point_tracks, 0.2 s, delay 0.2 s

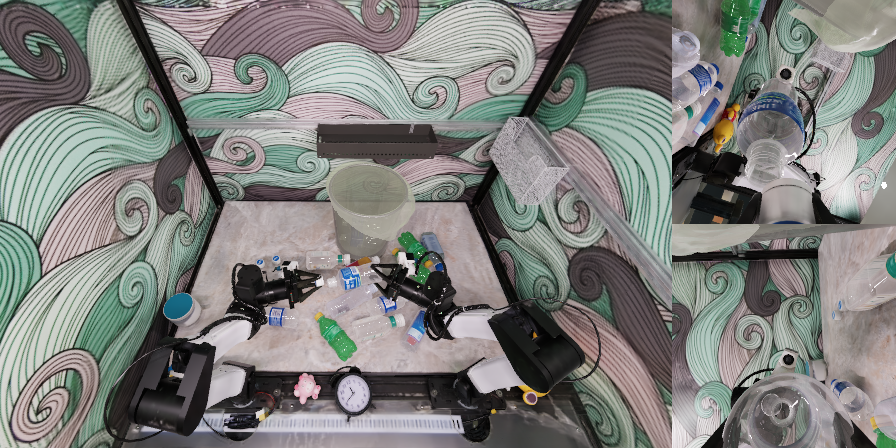R 112 144 808, -87 -36 34, 1 67 75, 57. L -52 161 768, 96 -18 22, -6 -89 -46, 29. Camera 890, 0 -65 -76
0: (413.0, 290.9, 0.767)
1: (375.2, 265.6, 0.779)
2: (372.8, 279.5, 0.837)
10: (274.5, 291.1, 0.742)
11: (316.7, 274.2, 0.757)
12: (318.3, 288.0, 0.779)

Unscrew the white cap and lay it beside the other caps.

0: (413.0, 290.8, 0.767)
1: (374.5, 269.4, 0.794)
2: (373.4, 276.0, 0.822)
10: (274.0, 294.1, 0.745)
11: (316.7, 282.1, 0.767)
12: (317.3, 287.8, 0.776)
